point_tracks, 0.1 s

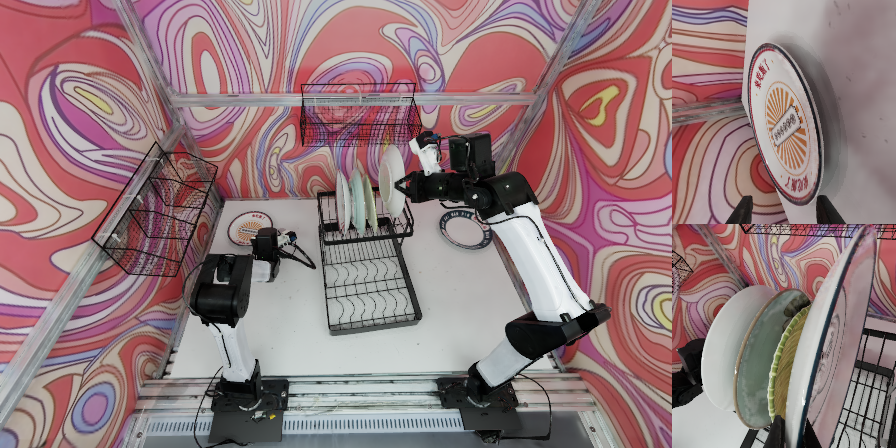R 158 -96 675, -60 -14 79, 80 -20 57, 5. L -274 60 1005, -41 -31 86, 25 87 43, 34. Camera 877, -1 -63 -77
0: (445.0, 186.3, 0.580)
1: (396.9, 185.3, 0.668)
2: (403.8, 184.1, 0.682)
10: (267.1, 253.8, 0.902)
11: (263.6, 246.7, 1.017)
12: (258.1, 234.3, 0.993)

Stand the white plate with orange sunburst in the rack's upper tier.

0: (447.1, 182.3, 0.566)
1: (397.8, 177.5, 0.651)
2: (403.2, 176.4, 0.662)
10: (267.2, 256.2, 0.911)
11: (262.6, 250.3, 1.025)
12: (257.3, 237.6, 1.003)
